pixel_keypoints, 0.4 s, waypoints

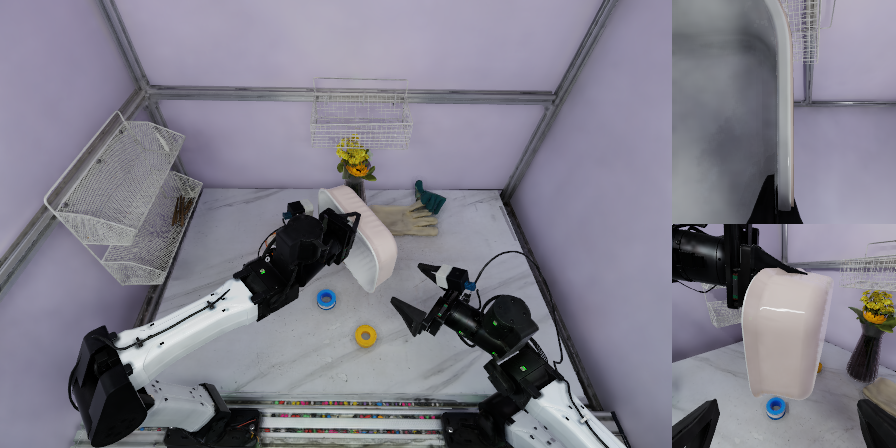R 152 124 685, -78 -48 41, 63 -59 51, 95. L 39 -13 700, 58 -50 64, 16 -71 -69, 3. Camera 880, 0 -65 -76

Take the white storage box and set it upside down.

R614623529546603520574548524 L483539503520488507518497501
